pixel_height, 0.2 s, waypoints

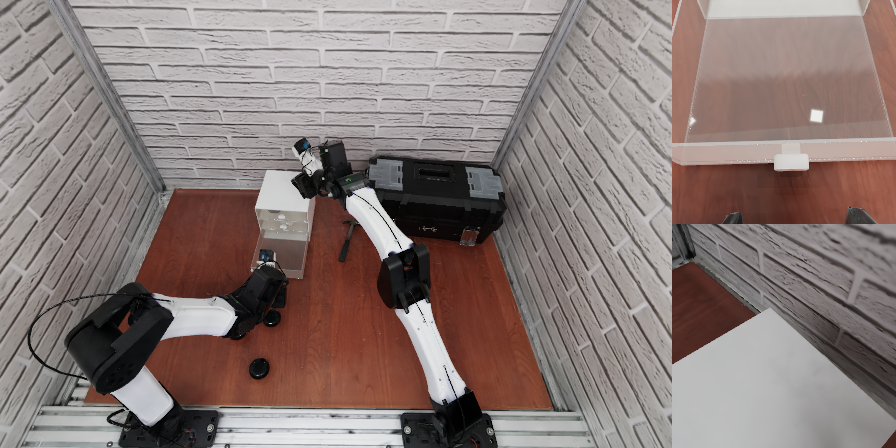R -90 678 720, -62 49 61, 70 0 71, 44. L -163 835 464, 6 65 76, 100 -1 -7, 46. Camera 884, 1 78 63, 100 -1 0

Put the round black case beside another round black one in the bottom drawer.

R302177206500500500499 L271285051497501501501
